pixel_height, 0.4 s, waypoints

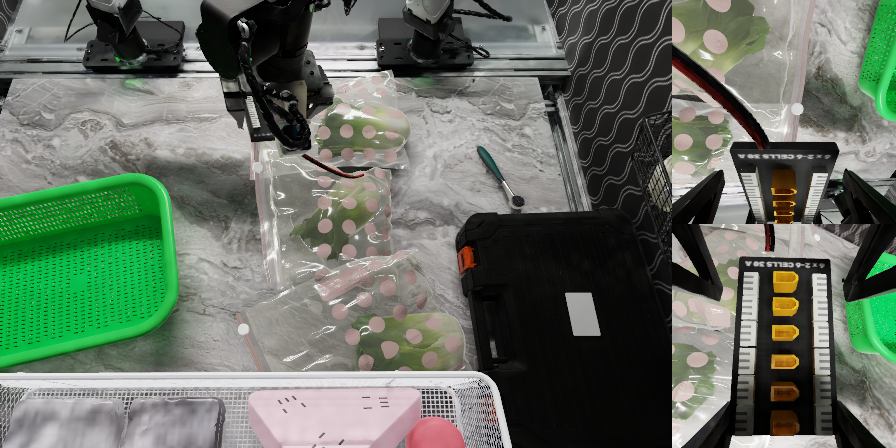R -116 530 460, -1 71 -71, -94 -25 -24, 70. L -88 505 377, -21 98 -7, -94 -22 -26, 92. Camera 716, 0 92 38, 100 0 0

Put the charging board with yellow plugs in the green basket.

R259082185500501499459 L295092251490498501499
